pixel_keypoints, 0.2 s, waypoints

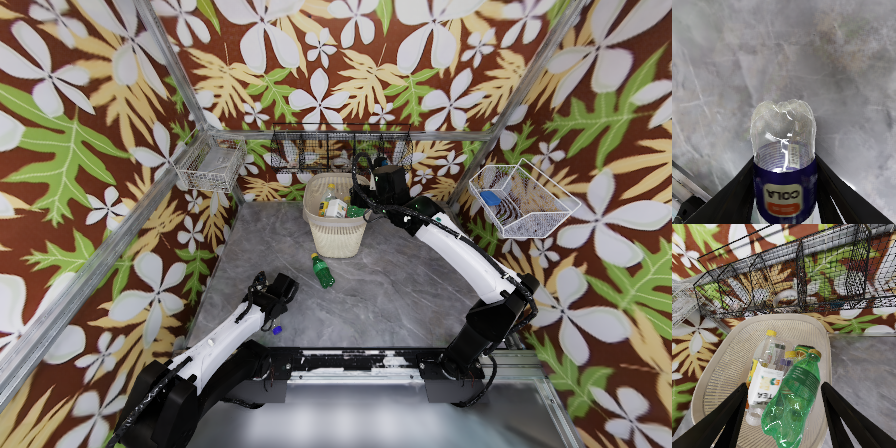R 86 -105 659, -32 -36 88, 93 2 35, 75. L -245 307 733, -34 35 87, 86 -26 44, 55. Camera 797, 0 -63 -78

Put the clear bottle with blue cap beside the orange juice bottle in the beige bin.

R553471495517448471544450488 L435625496438621485429627510
